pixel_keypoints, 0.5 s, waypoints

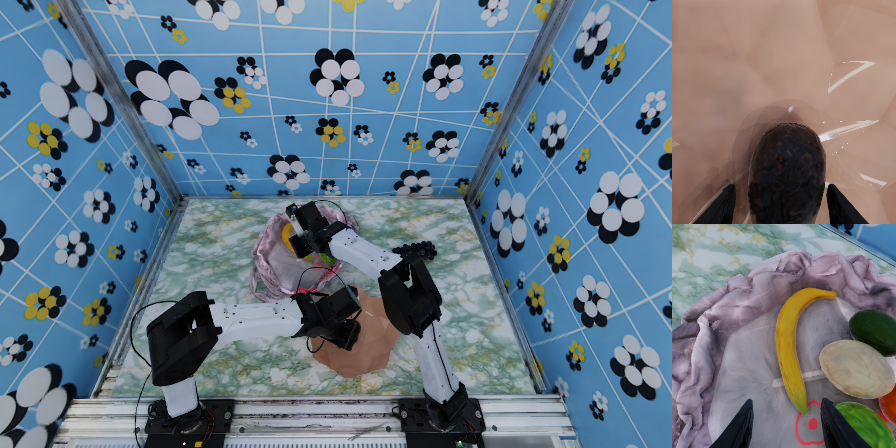R -108 56 956, -40 9 91, 79 -47 39, 48. L 24 301 845, 36 45 81, 84 23 -50, 64. Camera 888, 0 -64 -77

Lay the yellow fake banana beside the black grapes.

R478524500457534502473520498 L485646457518670459489649466
